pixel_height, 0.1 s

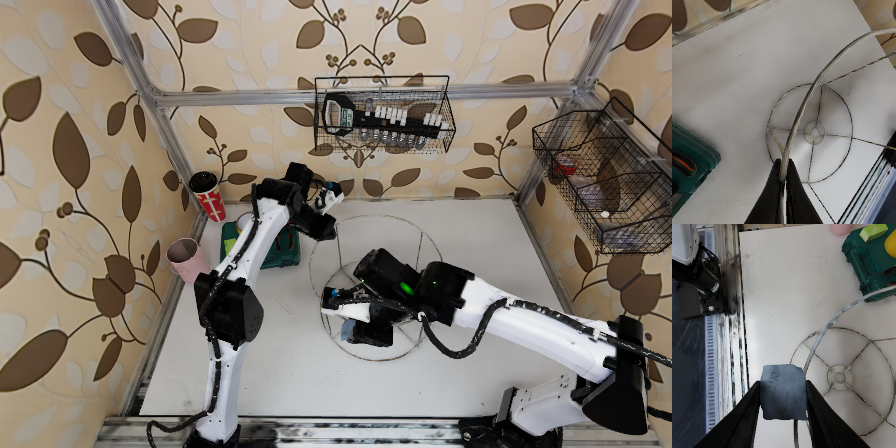R 9 659 292, -55 83 8, 13 0 99, 43. L -42 681 559, 50 84 20, 71 -27 -65, 4. Camera 879, -3 75 66, 100 4 0

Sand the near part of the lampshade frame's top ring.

R366327217500504493457 L331236195499500501496
